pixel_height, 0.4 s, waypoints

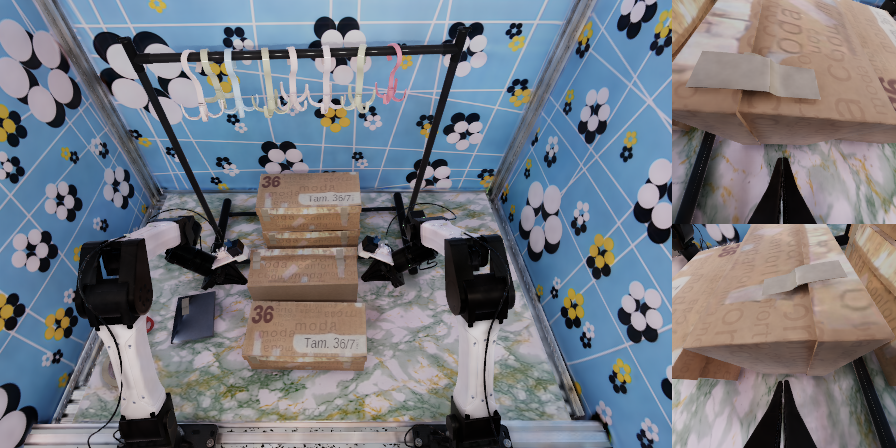R 75 814 489, -80 59 -12, -3 16 99, 0. L -254 814 480, 76 64 -7, 4 -16 -99, 0. Camera 879, -1 77 64, 100 1 0

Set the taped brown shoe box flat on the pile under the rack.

R357277070501500503500 L252280071501501497500
